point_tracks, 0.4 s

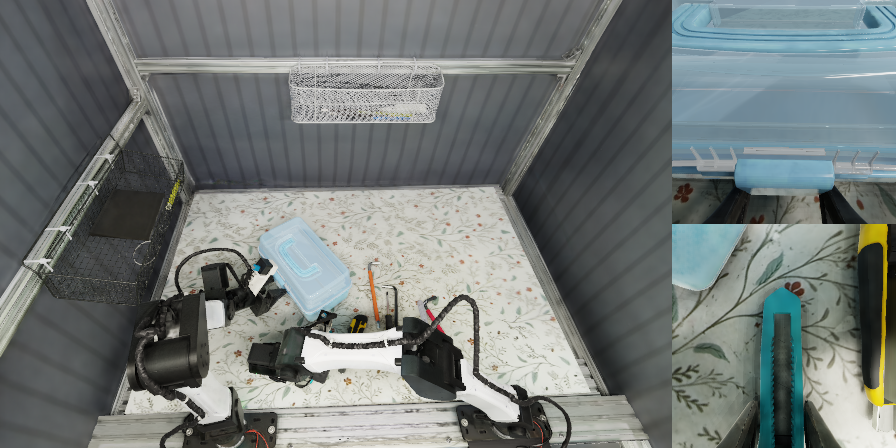R -50 336 839, 13 29 95, 93 30 -22, 29. L -162 171 924, 69 -15 71, 63 60 -49, 46. Camera 879, 1 -63 -77
0: (305.5, 362.7, 0.725)
1: (307.1, 353.8, 0.844)
2: (325.0, 361.3, 0.834)
10: (238.3, 299.1, 0.839)
11: (283.9, 294.3, 0.907)
12: (270.9, 277.7, 0.940)

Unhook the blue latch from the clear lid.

0: (306.8, 363.8, 0.726)
1: (314.8, 356.7, 0.842)
2: (322.1, 359.7, 0.837)
10: (238.3, 299.1, 0.839)
11: (282.8, 292.9, 0.910)
12: (271.9, 279.0, 0.937)
